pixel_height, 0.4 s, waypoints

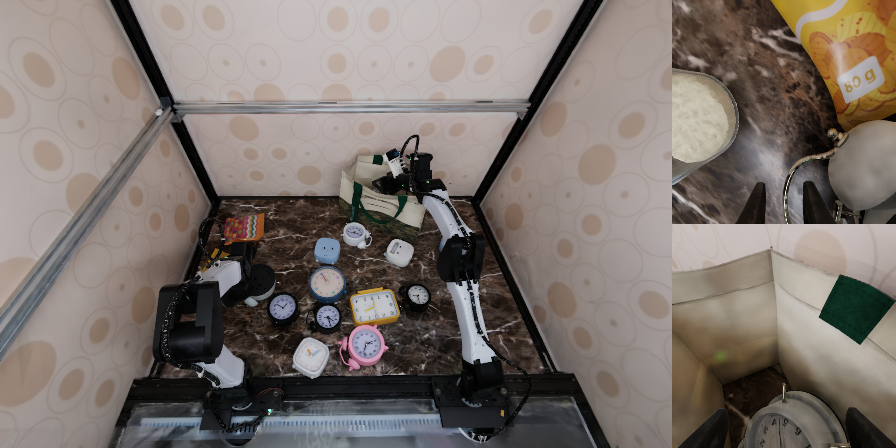R 181 699 798, -57 47 68, 78 4 63, 76. L -323 849 383, -37 93 6, 67 22 71, 23. Camera 882, 1 77 64, 100 -1 0

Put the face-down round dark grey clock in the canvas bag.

R382180178499499500501 L233303024497500502501
